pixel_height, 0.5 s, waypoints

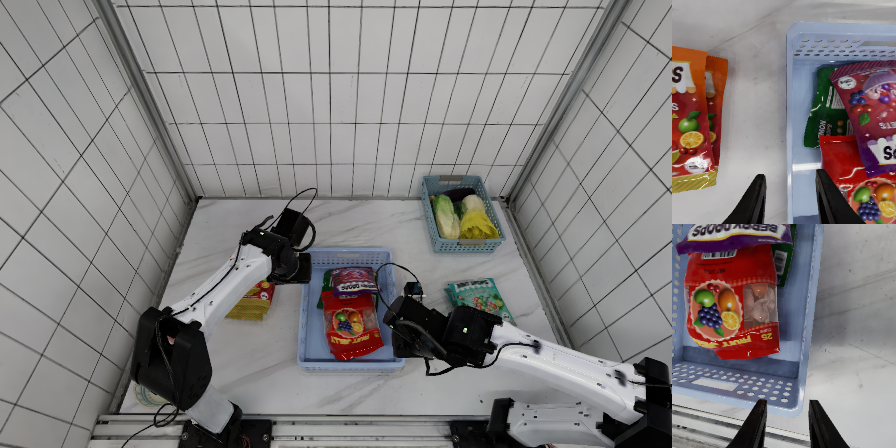R 148 740 295, -18 90 40, 98 16 7, 32. L -100 743 459, 12 94 32, 99 -12 -2, 32. Camera 890, 0 76 65, 100 0 0

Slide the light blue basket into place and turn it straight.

R409334156506502495501 L299273157505504500501
